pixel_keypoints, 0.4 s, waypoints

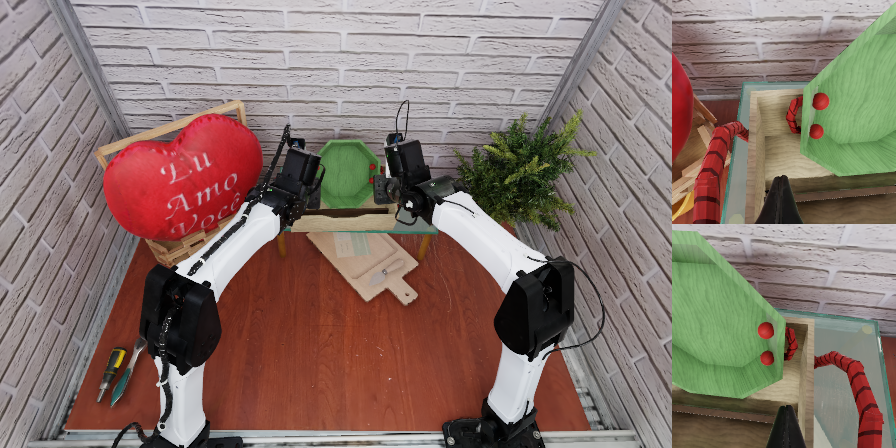R 123 -96 903, -13 -21 97, 99 -10 12, 0. L -85 -87 898, 0 -25 97, 100 3 1, 0. Camera 883, 4 -63 -77

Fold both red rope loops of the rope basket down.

R566451499548443500556442499 L460459500469446500460445500
